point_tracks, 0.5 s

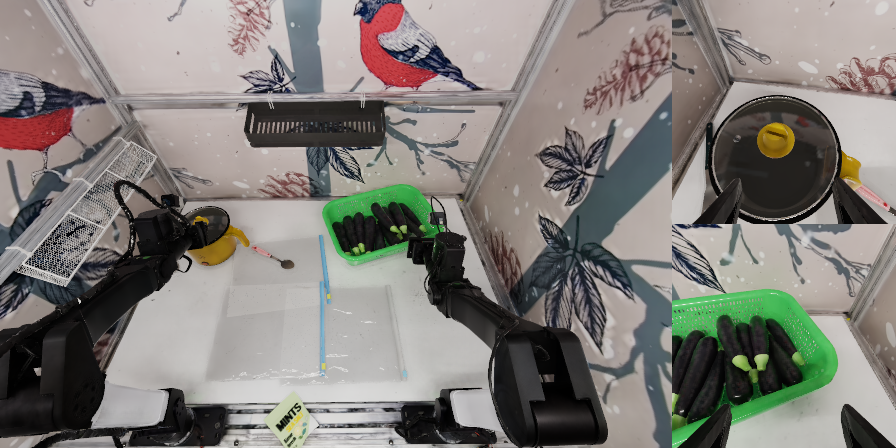R 260 38 782, 9 -47 88, 99 0 -10, 75. L -407 10 779, -12 -34 93, 99 -14 8, 64. Camera 795, -1 -64 -77
0: (437.1, 262.1, 0.677)
1: (410.4, 237.1, 0.787)
2: (444.4, 237.4, 0.778)
10: (174.8, 244.8, 0.667)
11: (208.0, 225.4, 0.783)
12: (177.5, 229.4, 0.776)

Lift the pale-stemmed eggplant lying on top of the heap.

0: (426.2, 229.2, 0.724)
1: (396.8, 228.3, 0.839)
2: (421.1, 222.2, 0.846)
10: (170.7, 232.4, 0.675)
11: (204.7, 220.2, 0.795)
12: (176.3, 223.2, 0.788)
